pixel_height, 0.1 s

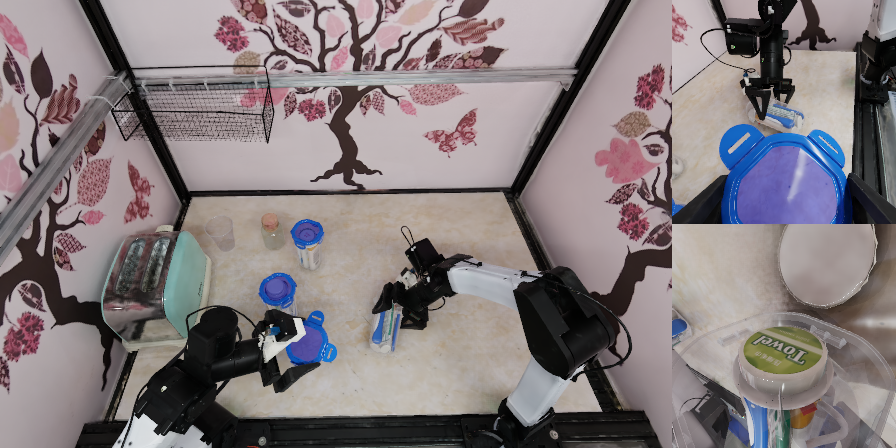R 122 822 383, -59 80 -10, 79 55 -27, 76. L -66 658 255, 85 39 36, 34 12 -93, 86. Camera 875, -1 77 64, 100 1 0

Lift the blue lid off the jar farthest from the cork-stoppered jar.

R391319063476498506488 L306343217500500500490
